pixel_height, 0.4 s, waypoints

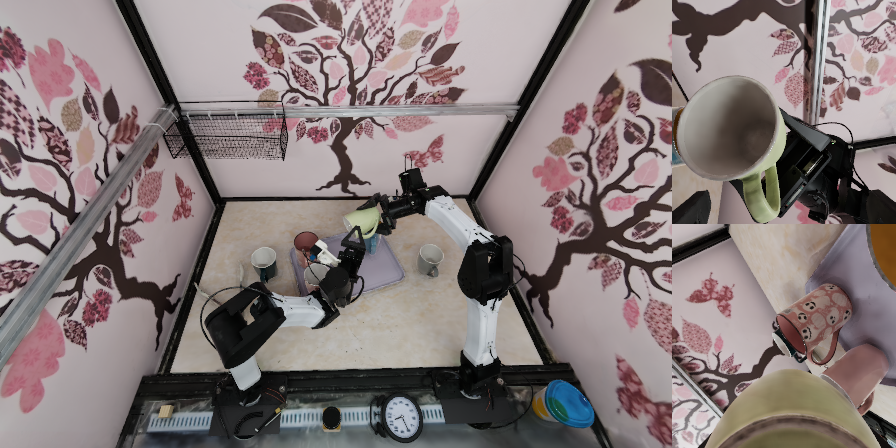R 96 663 580, -88 48 5, 41 79 -46, 78. L 57 638 484, 24 -14 96, 7 -98 -16, 93. Camera 877, 0 76 64, 100 0 0

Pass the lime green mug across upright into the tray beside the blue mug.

R366213251505498507481 L354235250504500494501
